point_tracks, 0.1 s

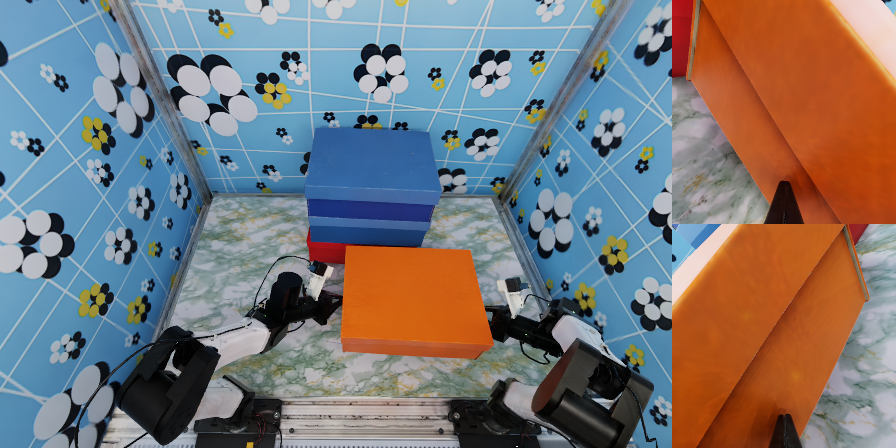R 361 226 809, -71 -19 68, 69 -3 72, 0. L 13 204 833, 83 -4 56, 56 14 -82, 0. Camera 885, 0 -63 -77
0: (527.2, 330.7, 0.728)
1: (473.7, 312.1, 0.802)
2: (476.5, 310.3, 0.816)
10: (300.9, 308.8, 0.766)
11: (343.0, 301.4, 0.825)
12: (338.7, 298.9, 0.841)

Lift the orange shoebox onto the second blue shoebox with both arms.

0: (527.4, 325.7, 0.698)
1: (470.9, 306.7, 0.761)
2: (473.0, 305.2, 0.777)
10: (302.4, 300.9, 0.731)
11: (348.8, 296.9, 0.778)
12: (344.9, 294.0, 0.795)
